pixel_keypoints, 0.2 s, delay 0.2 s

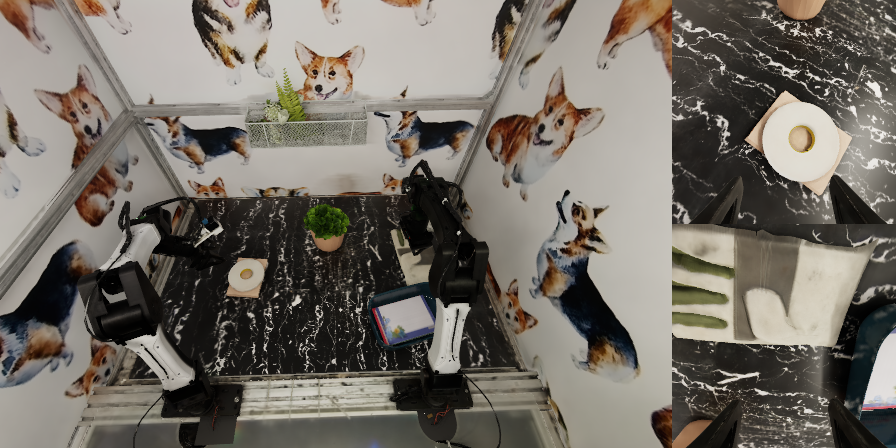R 246 65 912, 4 65 76, 21 74 -64, 65. L -371 93 889, 61 25 75, 52 58 -62, 64. Camera 884, -1 -64 -77

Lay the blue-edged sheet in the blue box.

done
